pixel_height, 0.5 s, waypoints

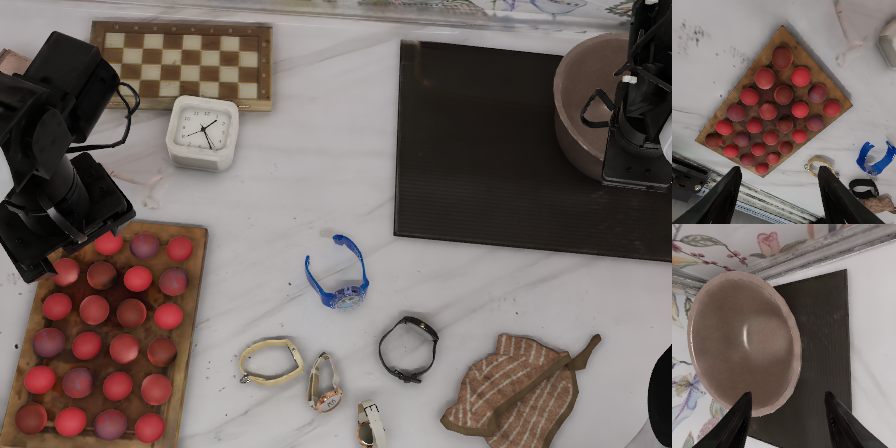R 394 697 434, 36 88 30, -14 38 -92, 61. L -193 696 296, 1 100 2, 77 -2 63, 66. Camera 863, 8 90 42, 100 -8 0

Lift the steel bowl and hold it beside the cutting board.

R635158160495509507499 L073249168496498502501
